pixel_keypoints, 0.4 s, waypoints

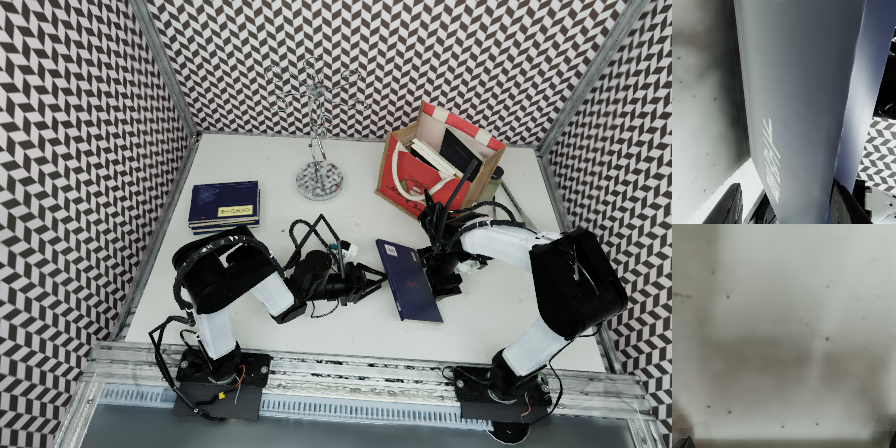R 243 143 923, -3 55 84, 22 82 -53, 84. L 101 134 855, 94 -3 34, 26 -58 -77, 38. Camera 867, 0 -55 -83

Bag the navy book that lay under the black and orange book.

R608553504587558504601618499 L507584478561566463551589482
